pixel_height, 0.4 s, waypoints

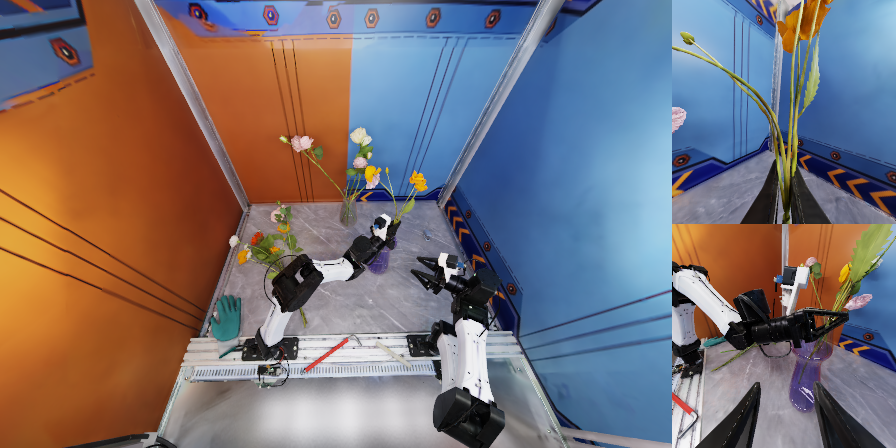R 272 626 336, -83 1 56, 56 -1 83, 55. L 223 587 493, 73 -31 61, 62 -7 -78, 11. Camera 878, -1 77 64, 100 1 0

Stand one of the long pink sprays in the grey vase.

R418266252500500500501 L397223290499500501489
